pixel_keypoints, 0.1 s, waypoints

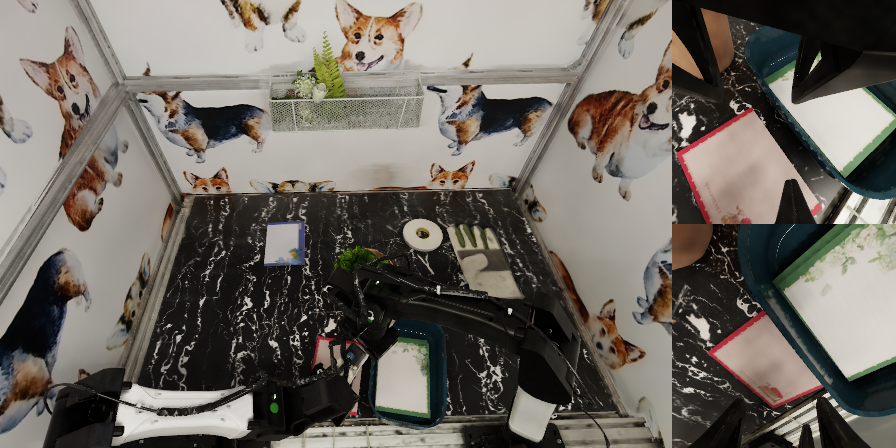R 65 261 787, -6 63 77, 70 58 -42, 53. L 30 328 761, 54 3 84, 70 53 -47, 0. Camera 894, -1 -64 -77

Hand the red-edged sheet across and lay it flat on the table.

R549639485531658490559695481 L477758502513728504506718503
